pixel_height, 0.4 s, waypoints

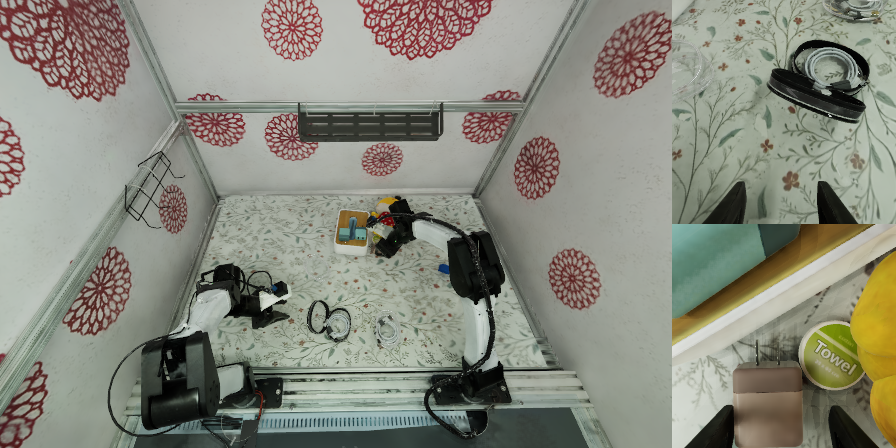R 173 851 596, -33 91 25, 62 0 79, 57. L -157 796 335, 72 67 20, 27 0 -96, 44. Camera 879, 0 77 64, 100 0 0

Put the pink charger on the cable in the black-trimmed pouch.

R381252014497498500475 L283309083500500500501
